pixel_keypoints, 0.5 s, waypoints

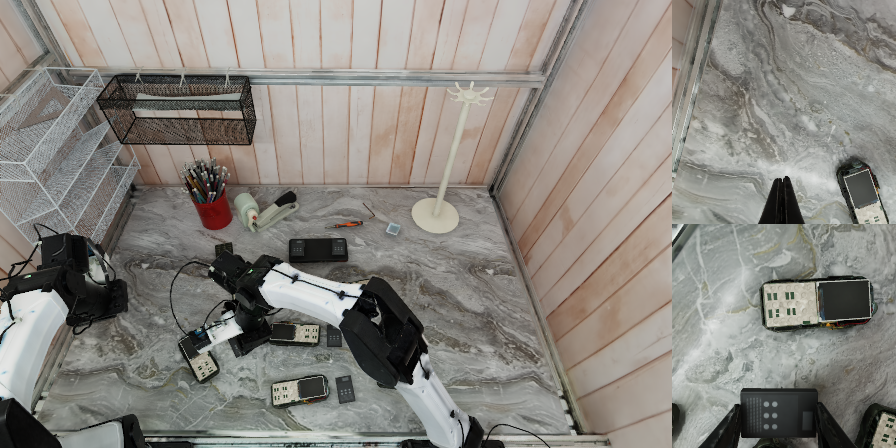R -210 252 831, -37 70 61, -54 -70 48, 53. L -461 174 802, -11 32 94, 95 -23 19, 0. Camera 870, 0 -64 -77

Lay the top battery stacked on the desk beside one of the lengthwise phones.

R401643530401709527386675522 L252612500286622500275626500
